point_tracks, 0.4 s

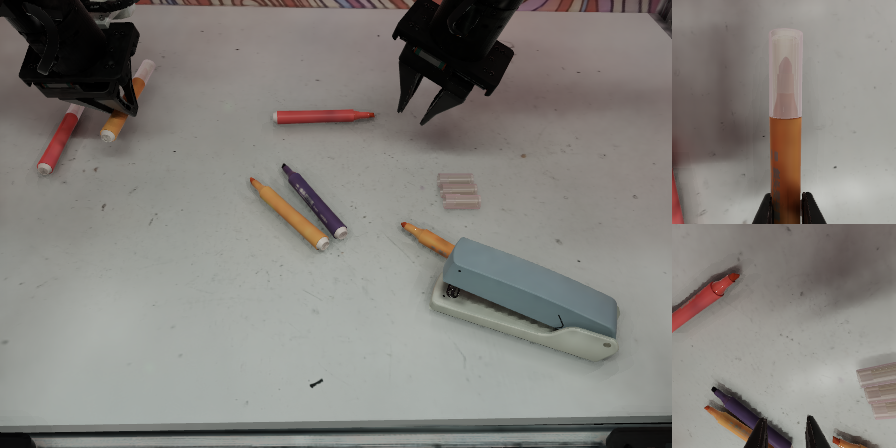R 81 -117 572, -30 52 80, 85 53 -3, 24. L -231 -127 609, 12 39 91, 99 3 -14, 14. Camera 411, 3 -70 -71
0: (475.6, 9.6, 0.477)
1: (397.9, 96.3, 0.573)
2: (434.7, 119.1, 0.572)
10: (57.5, 26.1, 0.499)
11: (135.8, 105.1, 0.606)
12: (105.8, 105.1, 0.611)

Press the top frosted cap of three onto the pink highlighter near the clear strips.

0: (503.4, 21.4, 0.486)
1: (440.8, 125.8, 0.576)
2: (479.7, 122.5, 0.587)
10: (51.8, 60.6, 0.523)
11: (104.8, 134.5, 0.632)
12: (86.5, 134.1, 0.631)
